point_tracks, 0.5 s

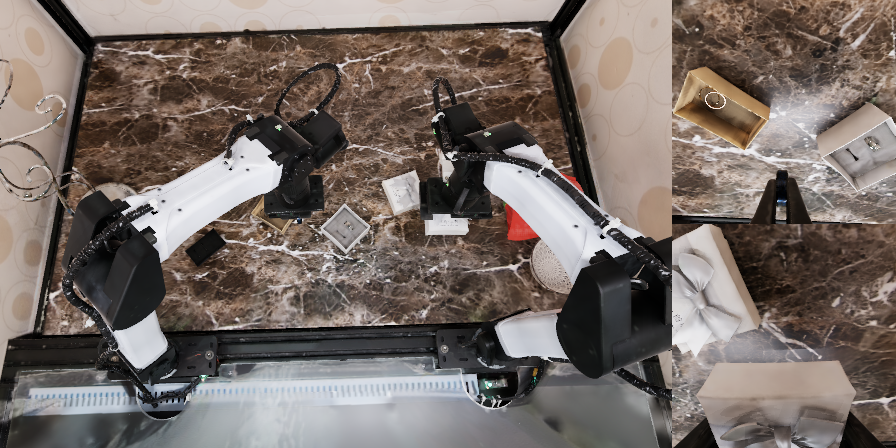R 207 -22 757, 2 31 95, 100 -1 -2, 76. L -71 -23 762, 0 32 95, 100 -7 2, 7. Camera 811, -1 -30 -95
0: (464.7, 186.7, 0.643)
1: (420.8, 212.4, 0.758)
2: (472.0, 211.9, 0.756)
10: (291.6, 185.8, 0.649)
11: (305.7, 211.5, 0.762)
12: (291.2, 212.5, 0.762)

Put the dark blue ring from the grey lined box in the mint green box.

0: (464.7, 186.6, 0.643)
1: (421.5, 212.3, 0.758)
2: (471.2, 211.9, 0.757)
10: (269.6, 184.7, 0.671)
11: (284.3, 212.9, 0.783)
12: (275.1, 206.3, 0.788)
